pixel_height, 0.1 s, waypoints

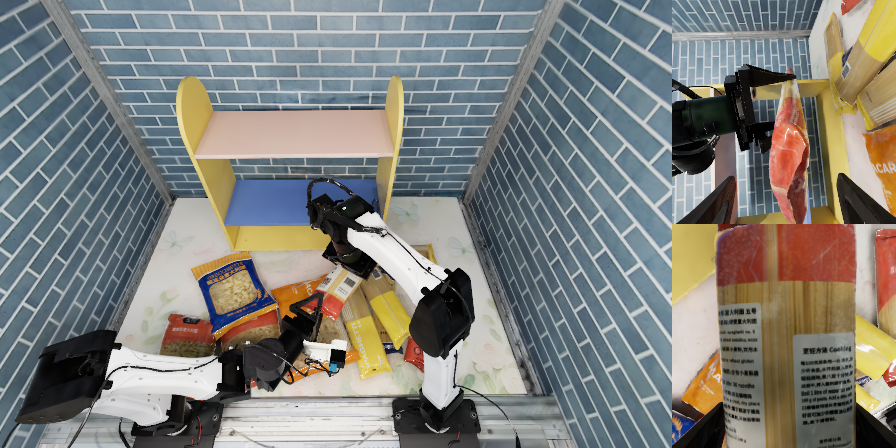R 46 687 435, 15 97 19, 84 -2 -55, 81. L -39 667 310, 53 10 84, -6 100 -8, 74. Camera 881, 0 77 64, 100 0 0

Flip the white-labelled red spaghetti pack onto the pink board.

R353265193500498499460 L329295213500501502501
